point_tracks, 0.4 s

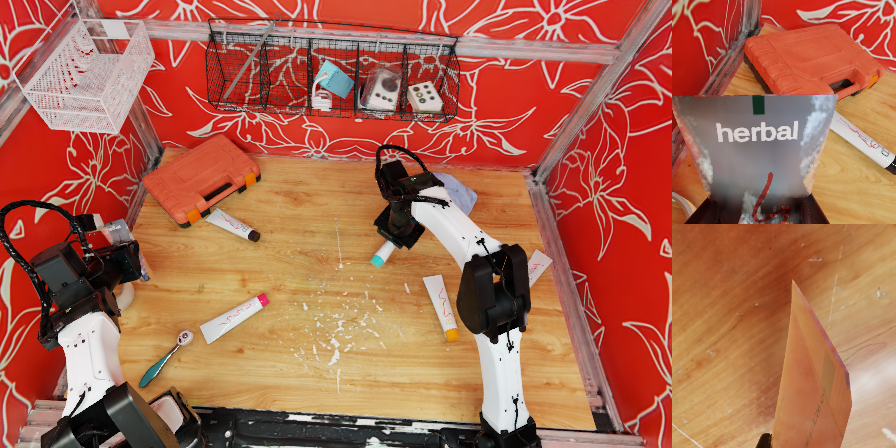R 140 41 961, -4 43 90, 78 57 -24, 21. L -434 50 809, -9 -44 89, 97 -25 -2, 39. Camera 883, 3 -56 -83
0: (402.5, 218.9, 0.853)
1: (386.4, 236.0, 0.966)
2: (400.1, 245.7, 0.956)
10: (99.2, 282.0, 0.702)
11: (138.7, 244.9, 0.808)
12: (111.4, 252.1, 0.810)

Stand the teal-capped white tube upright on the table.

0: (387.8, 216.6, 0.814)
1: (372.9, 217.8, 0.933)
2: (382.4, 222.9, 0.934)
10: (82.6, 292.9, 0.696)
11: (111.7, 244.8, 0.786)
12: (99.2, 246.6, 0.786)
